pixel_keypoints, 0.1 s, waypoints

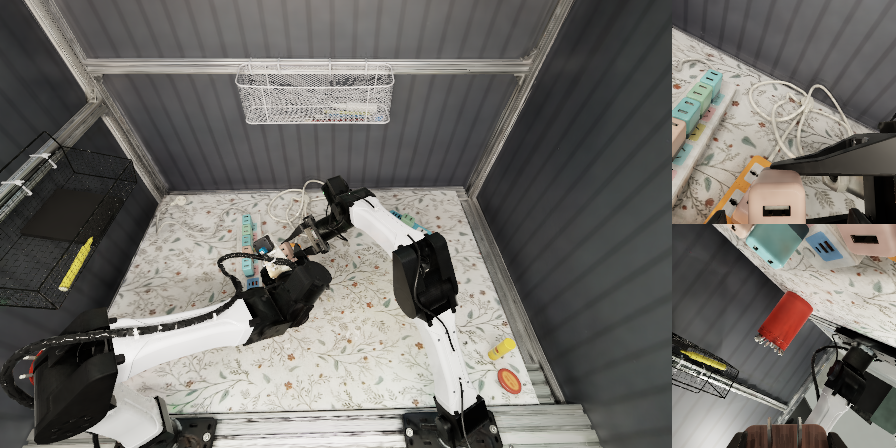R -116 62 750, -87 48 9, 48 87 6, 39. L -119 73 707, -21 -54 82, 89 -46 -7, 61. Camera 793, 0 -63 -77

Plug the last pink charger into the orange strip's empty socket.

R495503500450524501459547500 L454598506467533506435557507
